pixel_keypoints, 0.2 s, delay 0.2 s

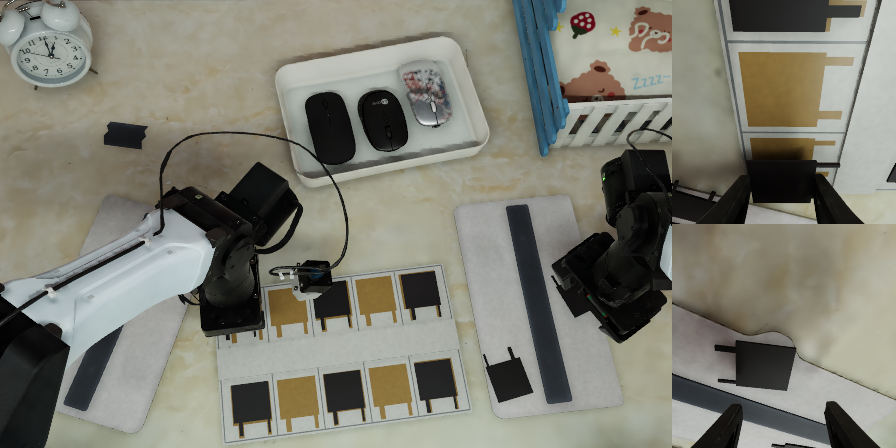R 306 97 860, -1 40 92, 56 76 -33, 57. L -121 101 867, -1 39 92, 13 91 -38, 43. Camera 868, 1 -39 -92

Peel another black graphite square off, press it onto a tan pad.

R795541483734531488774617497 L392569497410646501406580497
